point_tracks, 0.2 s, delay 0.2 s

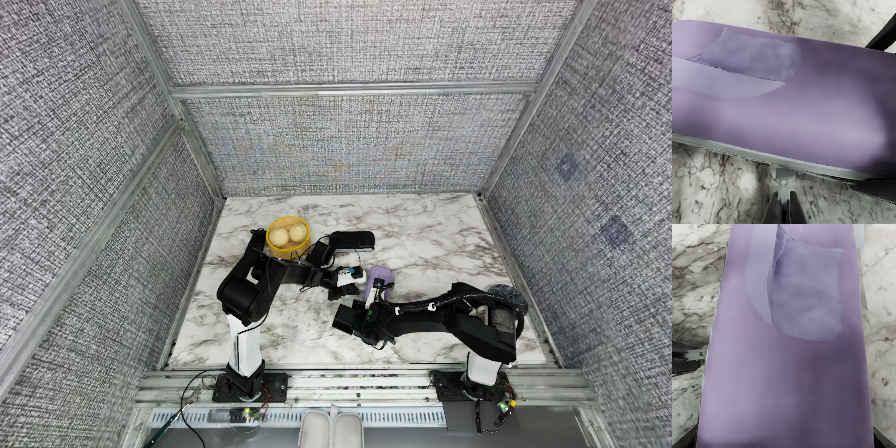R 121 269 891, 17 -3 98, 97 18 -16, 82. L 66 227 935, 81 43 40, -7 75 -66, 4. Camera 885, -2 -64 -77
0: (372.2, 322.6, 0.773)
1: (358.0, 304.7, 0.899)
2: (389.9, 312.0, 0.883)
10: (326.3, 279.2, 0.886)
11: (355.7, 294.9, 0.927)
12: (355.9, 288.5, 0.942)

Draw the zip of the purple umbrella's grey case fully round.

0: (379.9, 319.4, 0.765)
1: (361.5, 303.9, 0.887)
2: (390.2, 305.5, 0.883)
10: (325.0, 271.7, 0.888)
11: (354.6, 286.2, 0.933)
12: (354.5, 280.9, 0.946)
